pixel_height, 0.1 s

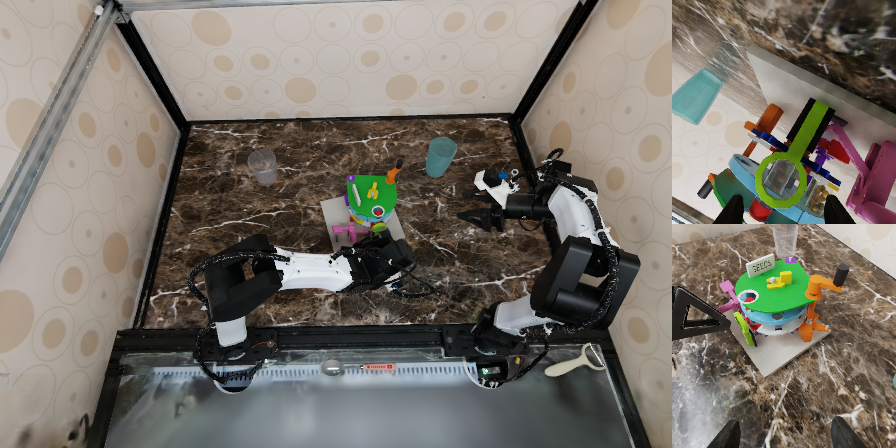R 295 731 438, -82 47 33, 38 1 92, 58. L 93 822 401, 19 56 80, -84 51 -16, 49. Camera 923, -2 88 47, 100 2 0

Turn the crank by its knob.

R460194194489519490501 L377234134494491492501
